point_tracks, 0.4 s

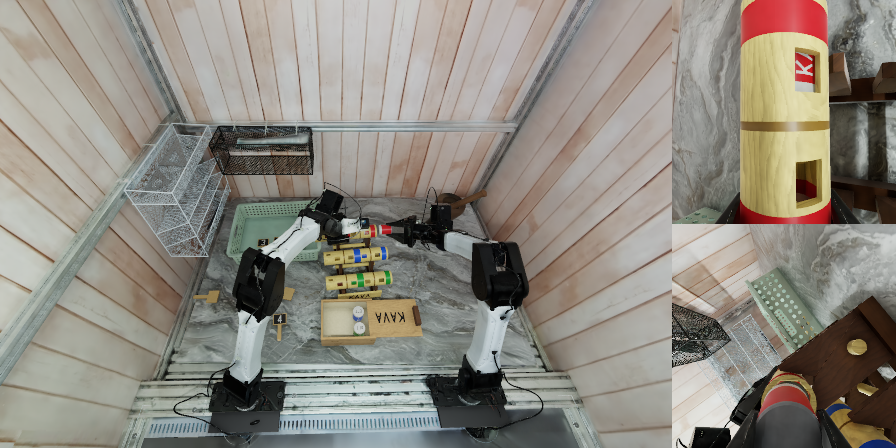R 193 19 986, -89 -7 46, 6 97 25, 34. L 35 33 976, 43 20 88, 10 96 -26, 46. Camera 904, 0 -63 -77
0: (423.9, 232.1, 0.932)
1: (389.4, 222.1, 0.980)
2: (389.5, 236.6, 0.993)
10: (330.6, 226.9, 0.870)
11: (346.8, 242.2, 0.967)
12: (344.8, 224.3, 0.985)

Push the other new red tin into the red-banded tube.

0: (423.4, 232.2, 0.932)
1: (388.8, 224.1, 0.980)
2: (389.0, 235.7, 0.991)
10: (330.4, 226.9, 0.871)
11: (346.0, 240.5, 0.970)
12: (344.4, 225.9, 0.984)
